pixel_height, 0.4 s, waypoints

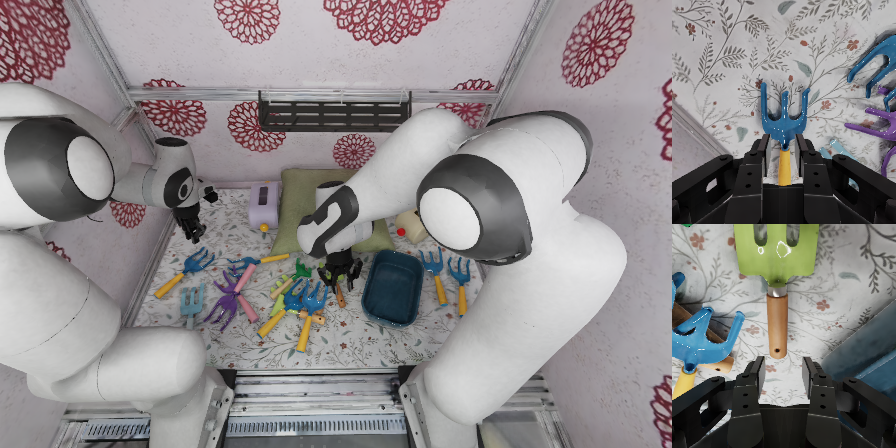R 30 792 398, 11 91 -39, 96 0 28, 34. L -447 740 546, -17 97 -15, 82 5 -56, 23. Camera 868, 1 78 63, 100 -1 0

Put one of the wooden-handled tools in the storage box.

R339287068499501500501 L192236129500500500499
